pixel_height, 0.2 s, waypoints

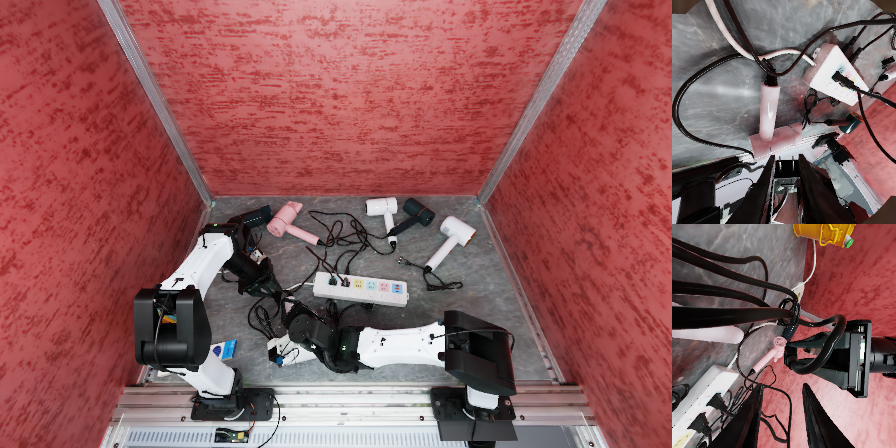R -122 724 298, -58 40 71, -52 -85 6, 40. L -171 738 346, 52 84 -14, 82 -44 37, 26. Camera 877, 0 78 62, 100 0 0

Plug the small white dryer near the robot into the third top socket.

R284305150499499500501 L275291139500500500474
